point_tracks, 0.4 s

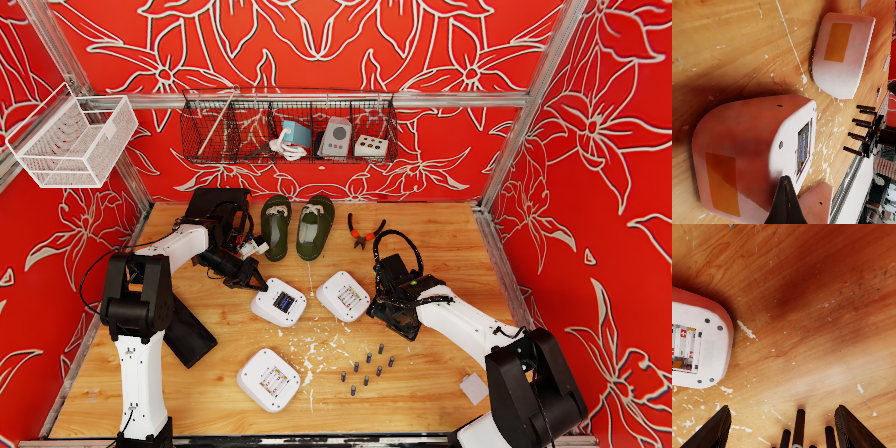R 131 235 860, -8 44 90, 86 48 -16, 71. L -192 167 932, 70 57 43, 64 -24 -73, 0. Camera 873, 0 -67 -75
0: (401.6, 309.5, 0.753)
1: (373.0, 310.7, 0.868)
2: (406.2, 330.3, 0.853)
10: (225.5, 263.4, 0.880)
11: (265.3, 286.7, 0.924)
12: (261.6, 287.6, 0.939)

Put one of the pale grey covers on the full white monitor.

0: (431.7, 320.6, 0.743)
1: (404.0, 318.1, 0.863)
2: (439.7, 336.7, 0.843)
10: (225.4, 267.2, 0.886)
11: (263.3, 292.1, 0.932)
12: (259.2, 292.8, 0.946)
